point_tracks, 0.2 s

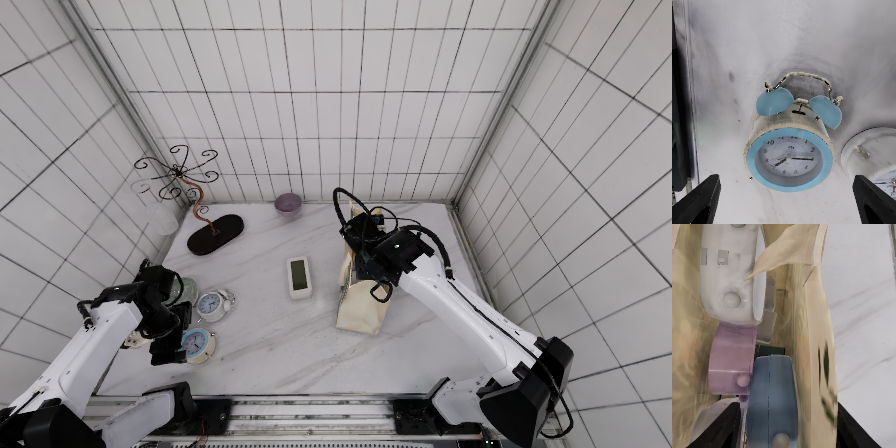R 110 104 661, 14 16 98, 99 -5 -14, 63. L -395 303 679, 0 66 75, -23 -73 64, 92. Camera 800, 0 -65 -76
0: (380.5, 264.6, 0.544)
1: (362.9, 265.4, 0.667)
2: (396.0, 264.6, 0.656)
10: (161.3, 322.9, 0.589)
11: (187.7, 319.5, 0.715)
12: (181.4, 363.1, 0.643)

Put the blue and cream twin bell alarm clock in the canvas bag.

0: (379.2, 260.8, 0.540)
1: (359.2, 259.0, 0.663)
2: (392.4, 260.0, 0.655)
10: (161.4, 322.9, 0.589)
11: (187.7, 319.4, 0.715)
12: (181.3, 363.4, 0.642)
